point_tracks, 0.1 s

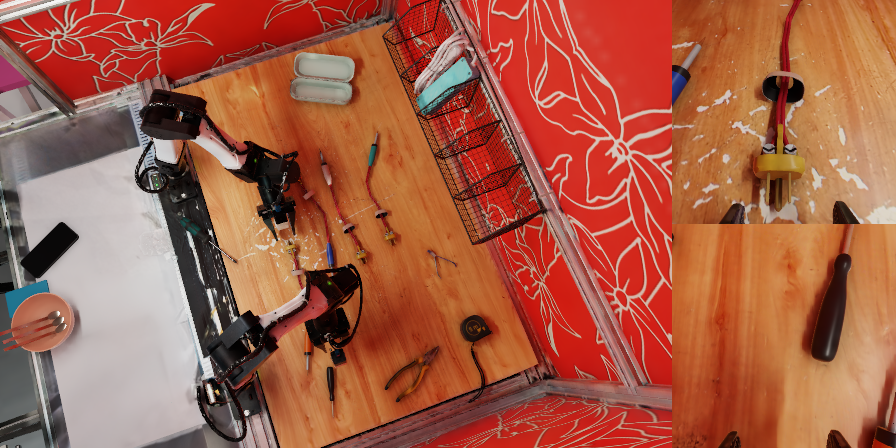R -7 306 1310, 19 75 63, -94 32 -10, 43. L -140 25 1404, 26 92 28, -95 30 -12, 44. Camera 1400, 1 -26 -97
0: (323.8, 314.3, 1.234)
1: (345.0, 340.5, 1.313)
2: (321.5, 349.0, 1.307)
10: (271.4, 191.7, 1.370)
11: (273.0, 236.9, 1.400)
12: (295.7, 229.7, 1.408)

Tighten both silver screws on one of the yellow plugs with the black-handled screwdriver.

0: (321.0, 325.1, 1.239)
1: (343.5, 355.3, 1.306)
2: (319.9, 363.6, 1.299)
10: (274.8, 196.2, 1.377)
11: (276.7, 241.0, 1.407)
12: (299.2, 233.8, 1.414)
